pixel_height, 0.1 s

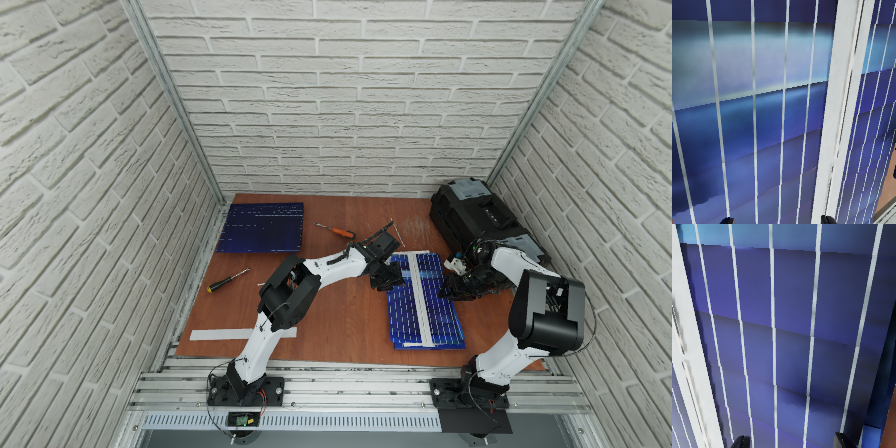R 363 821 381, -42 91 -3, 91 42 -1, 40. L 204 811 414, 60 80 -1, 80 -60 2, 40. Camera 878, 0 77 64, 100 0 0

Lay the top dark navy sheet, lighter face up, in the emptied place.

R447294065501500500501 L397284077501501500501
